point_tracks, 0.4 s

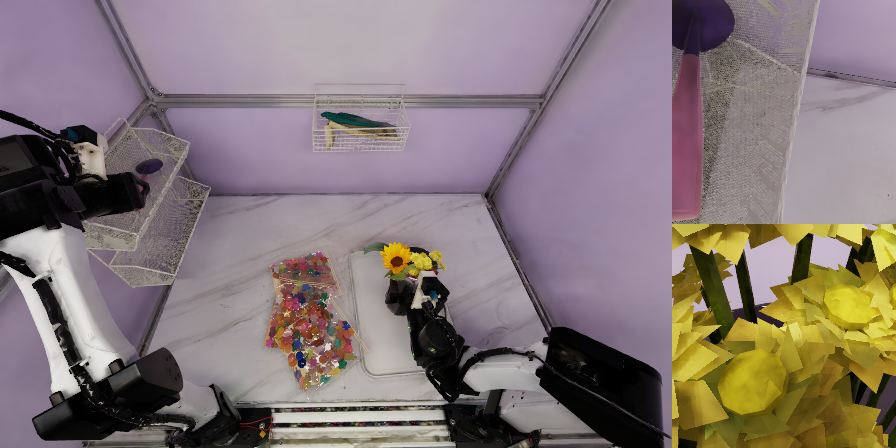R 189 129 697, -1 -79 62, 100 2 4, 91. L -406 -68 556, -7 -26 96, 99 -16 3, 46. Camera 795, 1 -64 -77
0: (421.6, 324.9, 0.623)
1: (389.9, 275.9, 0.695)
2: (434.1, 276.3, 0.699)
10: (83.1, 200.9, 0.441)
11: (148.1, 187.0, 0.557)
12: (114.7, 192.4, 0.556)

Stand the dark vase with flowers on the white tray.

0: (422.6, 333.6, 0.614)
1: (389.4, 284.8, 0.692)
2: (434.7, 283.9, 0.692)
10: (83.1, 200.9, 0.441)
11: (148.2, 187.0, 0.557)
12: (114.7, 192.4, 0.556)
